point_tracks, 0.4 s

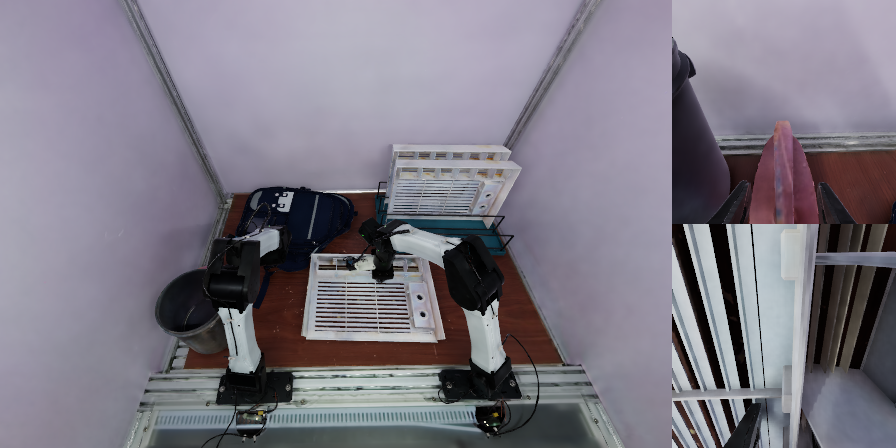R 151 178 931, 1 62 79, 3 -79 62, 30. L -347 122 864, -96 16 24, 3 -77 63, 41. Camera 861, -1 -63 -78
0: (384.1, 257.4, 0.836)
1: (380.1, 281.9, 0.915)
2: (379.1, 268.9, 0.946)
10: (261.5, 257.0, 0.835)
11: (231.0, 253.8, 0.883)
12: (225.6, 270.2, 0.845)

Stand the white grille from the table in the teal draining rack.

0: (385.4, 256.8, 0.829)
1: (381.1, 280.4, 0.912)
2: (380.2, 267.2, 0.940)
10: (261.4, 257.0, 0.835)
11: (231.0, 253.8, 0.883)
12: (225.5, 270.3, 0.844)
